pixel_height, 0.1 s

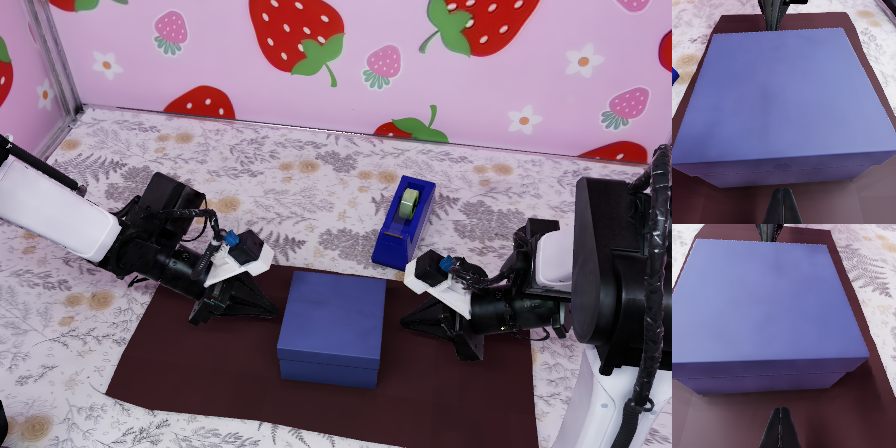R 103 653 484, -84 50 20, 19 -8 98, 0. L -88 652 504, 86 49 -14, -17 3 -98, 0. Camera 714, 0 70 72, 100 -1 0

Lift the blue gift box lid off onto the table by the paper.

R413333060489498501500 L262310061495499503500
